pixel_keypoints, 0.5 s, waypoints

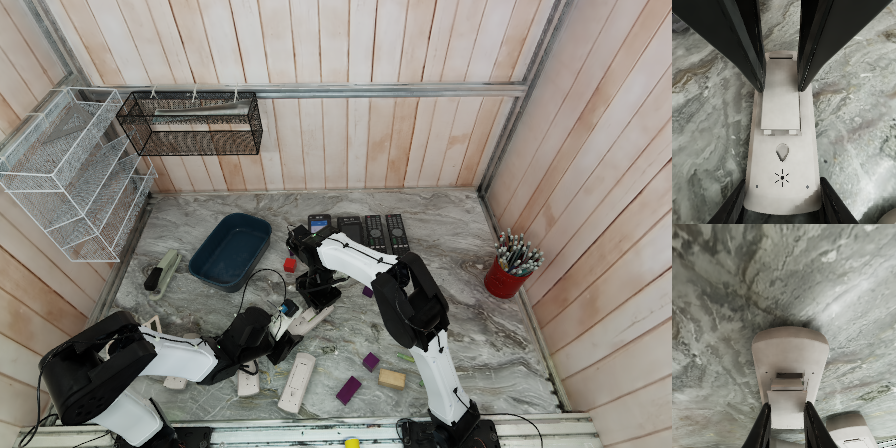R -54 212 926, -14 72 67, 68 57 -46, 24. L -109 272 915, 57 1 82, 68 56 -48, 48. Camera 891, -1 -64 -77

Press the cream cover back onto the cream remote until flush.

R485584513475622507485635510 L422679500465673502450648498
